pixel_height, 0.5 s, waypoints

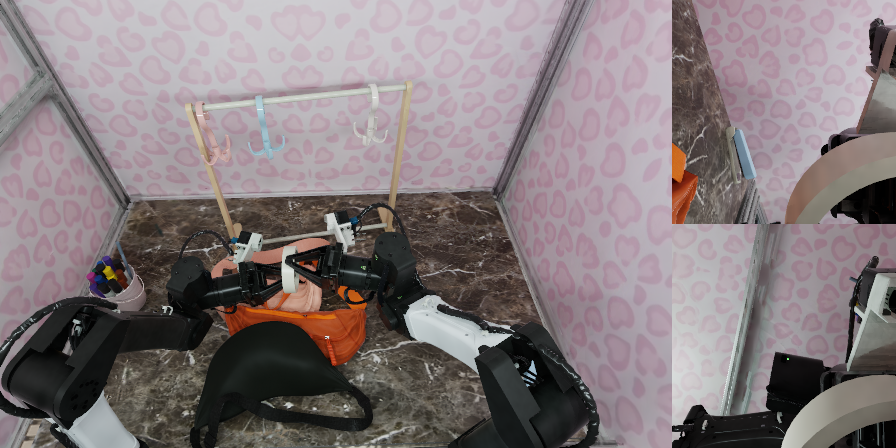R -83 589 409, -98 -4 17, 0 97 24, 10. L -105 666 428, 97 -3 23, 2 -97 -23, 10. Camera 871, -1 76 65, 100 1 0

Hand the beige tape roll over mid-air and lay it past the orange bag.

R295262281499501499524 L288276206500499499495
